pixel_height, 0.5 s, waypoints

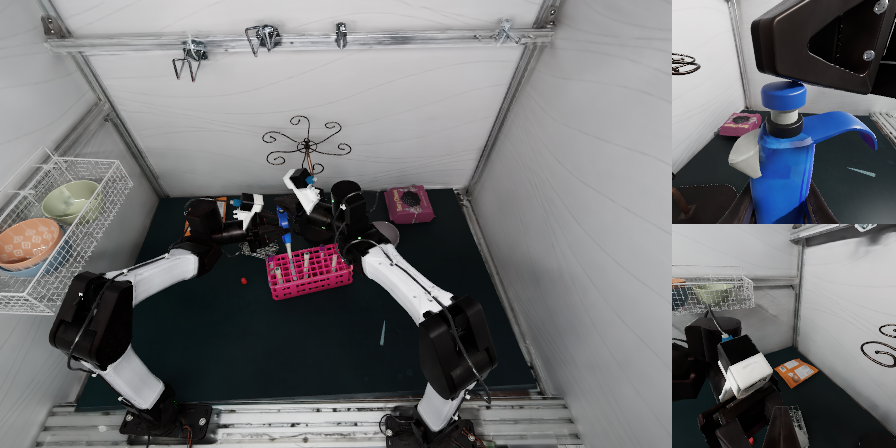R -134 529 510, -89 5 45, 45 -2 89, 0. L -139 618 516, 98 4 21, 21 3 -98, 32. Camera 876, -1 77 64, 100 1 0

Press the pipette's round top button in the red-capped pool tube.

R280205340497500499500 L284225259501501500468
